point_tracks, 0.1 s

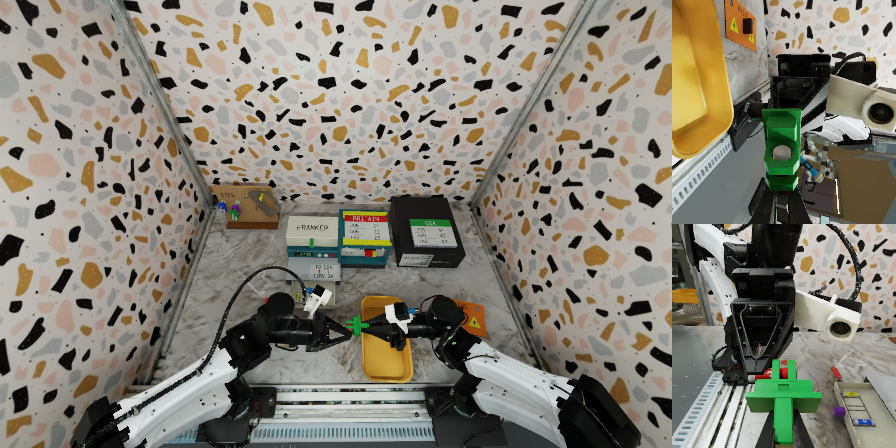R 73 254 685, -100 3 1, -2 -78 63, 11. L 25 263 661, 96 16 22, 27 -60 -75, 9. Camera 905, 2 -63 -78
0: (414.2, 325.9, 0.684)
1: (366.0, 333.4, 0.676)
2: (365.0, 320.8, 0.695)
10: (296.2, 331.1, 0.634)
11: (348.2, 332.9, 0.650)
12: (344.5, 336.5, 0.672)

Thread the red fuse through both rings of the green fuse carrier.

0: (414.3, 325.8, 0.687)
1: (365.9, 330.6, 0.683)
2: (365.4, 320.9, 0.698)
10: (295.7, 334.2, 0.634)
11: (347.4, 341.0, 0.645)
12: (344.7, 343.7, 0.661)
